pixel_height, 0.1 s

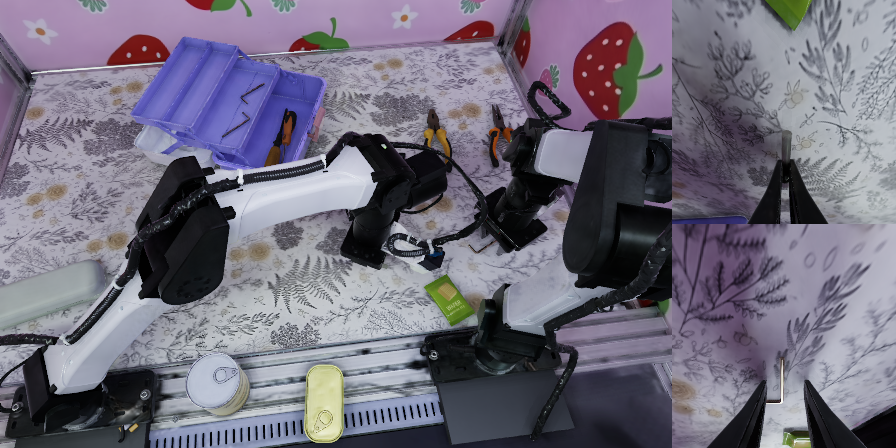R 285 680 359, 0 100 -1, 55 -1 -84, 38. L 55 663 322, -1 100 0, -38 0 -92, 7. Camera 697, 0 86 50, 100 0 0

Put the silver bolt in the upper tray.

R494242018500500500499 L341216097505474491493
